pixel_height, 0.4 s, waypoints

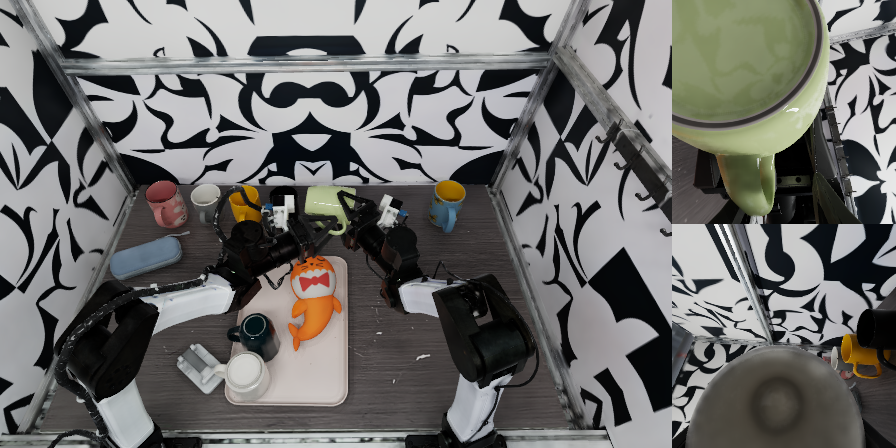R 12 657 571, -63 -14 77, -6 99 13, 83. L -10 647 508, 87 -3 50, 7 -98 -19, 44. Camera 897, 0 78 62, 100 0 0

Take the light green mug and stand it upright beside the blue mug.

R360195242501503482482 L305241237506507516501
